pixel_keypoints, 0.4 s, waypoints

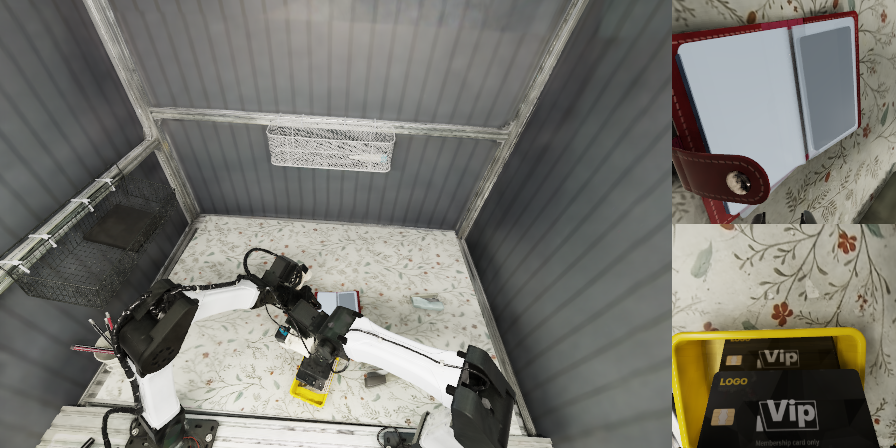R -51 349 684, -23 62 75, 35 -67 66, 84. L -63 262 848, 67 44 59, 74 -38 -56, 16. Camera 843, 3 -70 -71

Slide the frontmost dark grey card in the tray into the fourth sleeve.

R509656559487705550497653543 L449603504485618492476615509
